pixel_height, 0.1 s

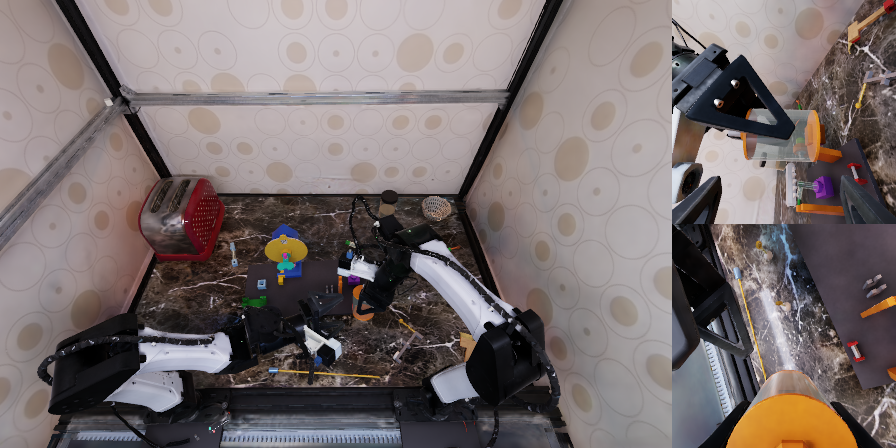R 72 697 325, -46 87 -16, 32 33 89, 54. L 6 691 295, 90 13 41, 3 93 -37, 84. Camera 885, 0 77 64, 100 0 0

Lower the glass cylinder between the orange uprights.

R365302189500500500487 L338312193499500501501
